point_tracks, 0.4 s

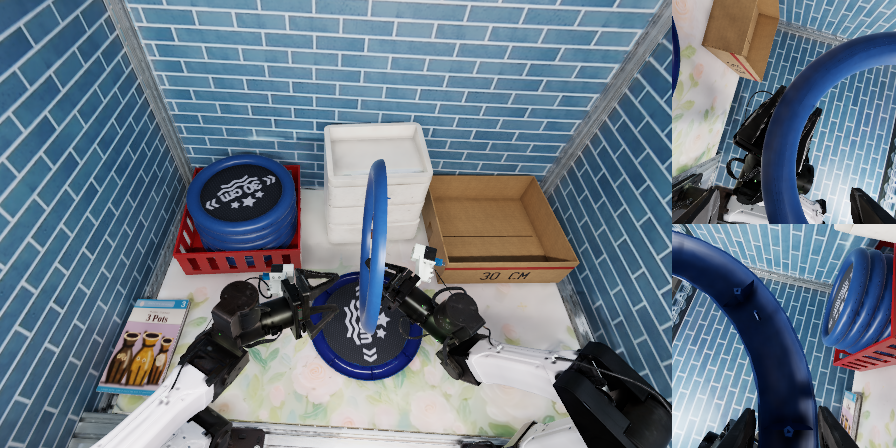R 72 88 724, -75 -61 25, -2 39 92, 37. L -9 135 678, 89 -26 38, 2 -80 -59, 79. Camera 885, 3 -62 -79
0: (418.9, 307.0, 0.694)
1: (373.0, 263.4, 0.697)
2: (369.9, 271.2, 0.750)
10: (271.3, 317.1, 0.632)
11: (331.9, 276.2, 0.649)
12: (331.2, 311.7, 0.707)

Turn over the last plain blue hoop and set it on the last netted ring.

0: (417.9, 307.6, 0.698)
1: (371.7, 265.2, 0.708)
2: (369.7, 271.0, 0.748)
10: (272.2, 317.7, 0.638)
11: (332.9, 278.1, 0.657)
12: (331.0, 314.1, 0.715)
